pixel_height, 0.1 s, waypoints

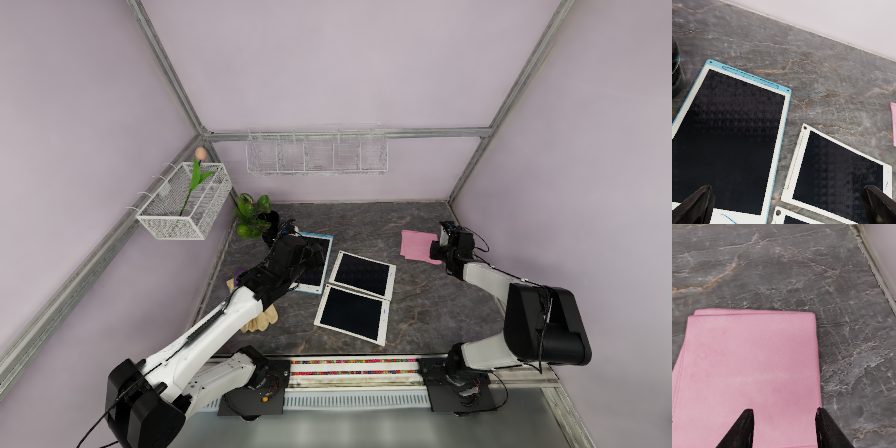R 414 705 460, 15 65 74, 99 -4 -15, 40. L -97 589 357, 21 62 75, 94 -34 3, 90. Camera 793, 0 77 63, 100 0 0

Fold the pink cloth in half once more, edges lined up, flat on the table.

R438249071476502507499
